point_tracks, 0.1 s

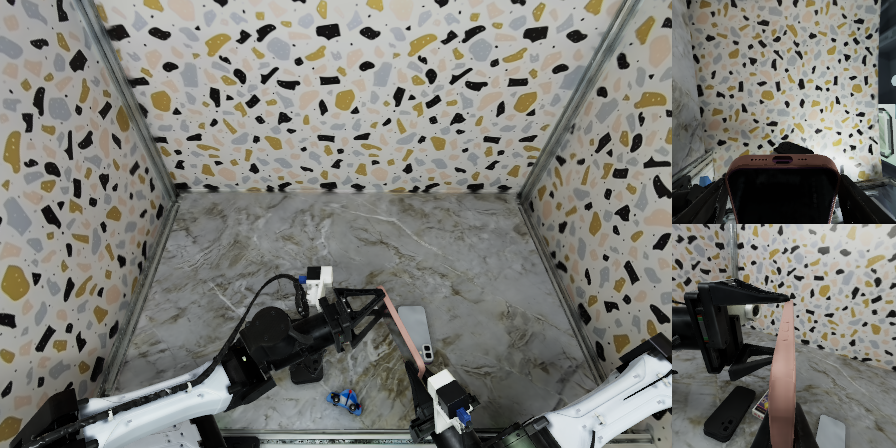R 124 228 591, -41 -71 58, 91 -37 19, 11. L 67 141 641, 91 -36 19, -7 -59 -80, 74. Camera 889, 1 -65 -76
0: (460.5, 448.1, 0.522)
1: (406.2, 372.6, 0.588)
2: (423.1, 364.0, 0.594)
10: (310.4, 335.6, 0.618)
11: (375.6, 294.1, 0.603)
12: (374.8, 316.8, 0.678)

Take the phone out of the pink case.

0: (457.4, 457.2, 0.516)
1: (402.3, 380.9, 0.582)
2: (413.0, 374.6, 0.587)
10: (318.0, 329.2, 0.624)
11: (383.3, 292.0, 0.614)
12: (382.5, 311.0, 0.674)
